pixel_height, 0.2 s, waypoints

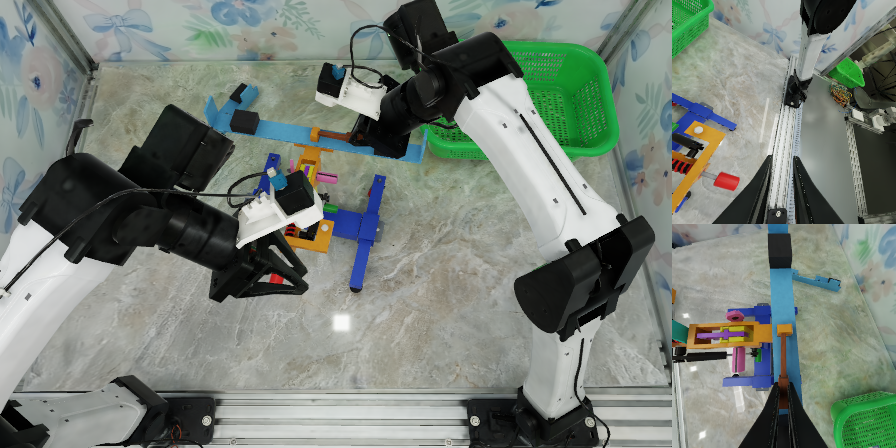R 27 598 398, -54 83 16, 26 -1 97, 9. L -51 516 153, 76 62 -21, 10 -43 -90, 23. Camera 844, -1 92 39, 100 1 0

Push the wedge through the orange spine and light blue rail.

R356140239498500500491 L296278328500501501501
